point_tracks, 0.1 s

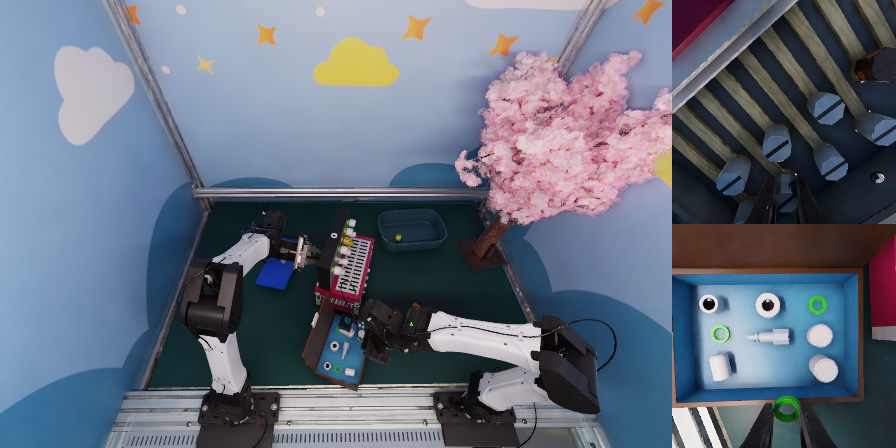R 82 330 807, -36 46 81, 34 -74 58, 20. L -25 96 845, 98 18 5, 17 -98 3, 15. Camera 903, 1 -65 -76
0: (387.6, 337.3, 0.710)
1: (363.6, 351.1, 0.795)
2: (367.7, 336.9, 0.819)
10: (286.1, 250.2, 0.838)
11: (328.6, 251.2, 0.845)
12: (326.4, 263.4, 0.844)

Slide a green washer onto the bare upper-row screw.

0: (395.7, 331.4, 0.707)
1: (363.5, 336.4, 0.795)
2: (366.9, 324.4, 0.812)
10: (286.1, 250.2, 0.839)
11: (328.4, 252.4, 0.846)
12: (326.6, 262.3, 0.845)
